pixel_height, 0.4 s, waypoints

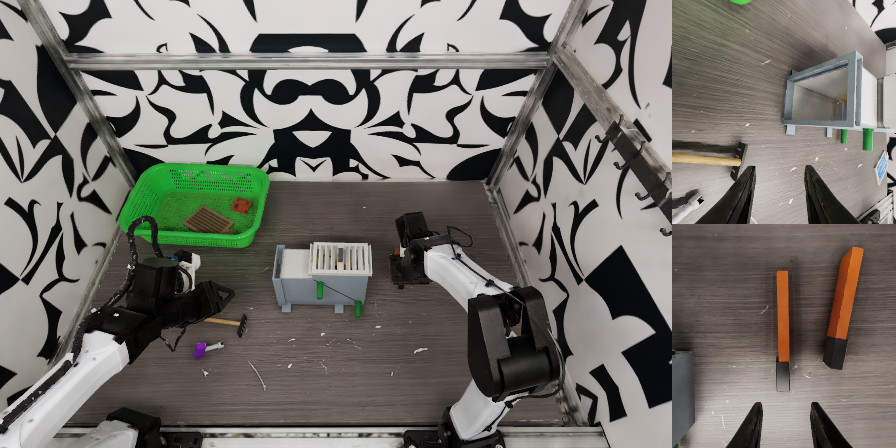R 181 813 478, 2 94 35, 100 -2 2, 31. L -236 748 380, 47 69 55, 79 -61 8, 34. Camera 884, 1 79 62, 100 -1 0

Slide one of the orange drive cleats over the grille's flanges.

R404276064499498501501 L224298136500500500501
